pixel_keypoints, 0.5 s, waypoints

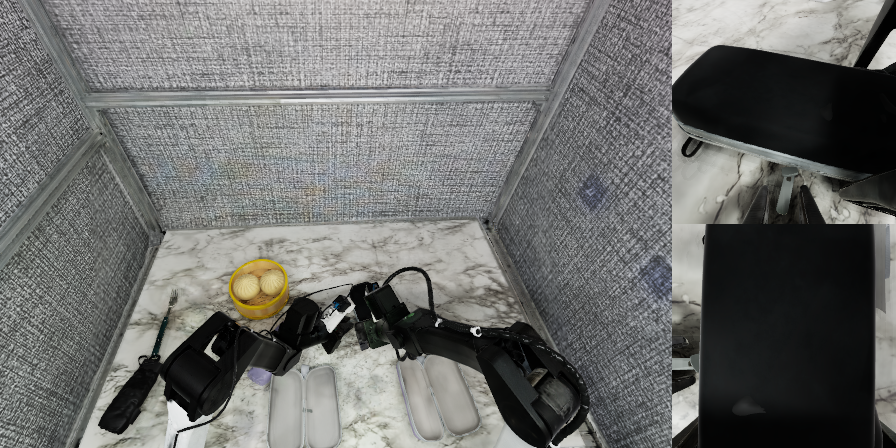R 109 280 899, -16 28 95, 95 -22 23, 92. L 32 269 913, 75 -3 66, 54 60 -59, 18. Camera 864, 1 -69 -72

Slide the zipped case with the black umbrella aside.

R555658501530662507551651494 L477664500514652506510644494
